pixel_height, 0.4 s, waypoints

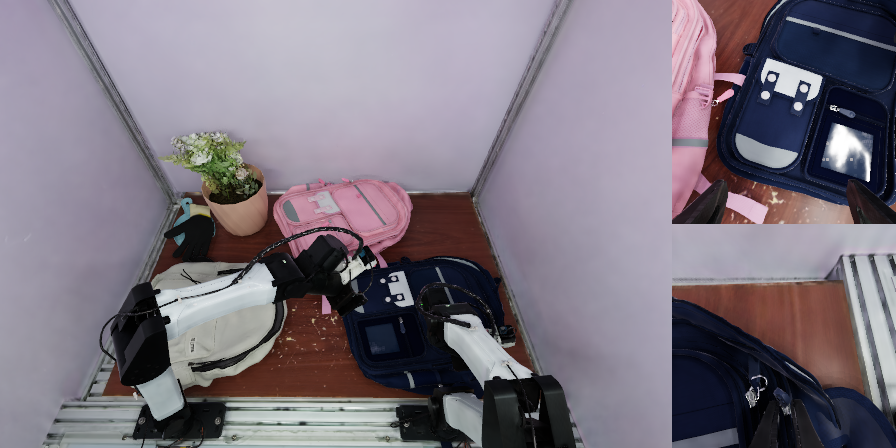R 342 809 257, 71 71 -1, -1 -1 -100, 7. L 35 702 384, 59 75 29, 45 0 -89, 80. Camera 876, -1 77 64, 100 1 0

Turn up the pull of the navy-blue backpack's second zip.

R479354067500500500493 L353293165495491506501
